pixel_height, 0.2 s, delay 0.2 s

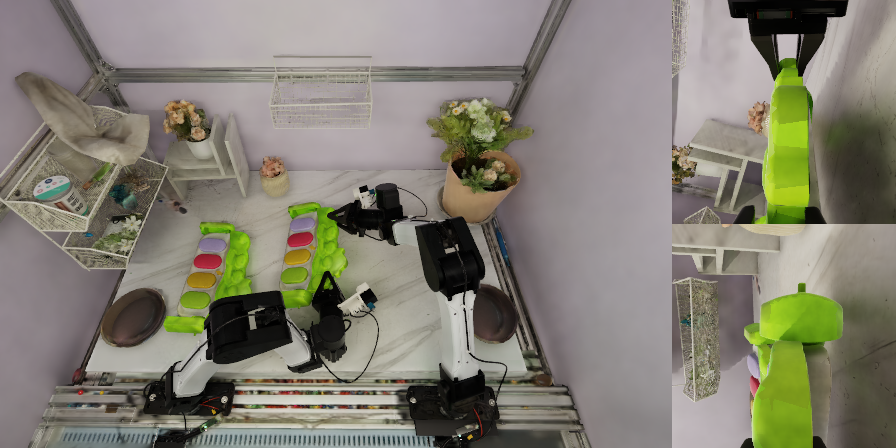R -14 799 611, -91 30 28, 31 95 0, 23. L -24 796 410, -6 2 100, 30 95 0, 22. Camera 894, -1 81 59, 100 1 0

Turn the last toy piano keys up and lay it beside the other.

R334222078496499504486 L328281080499501507486
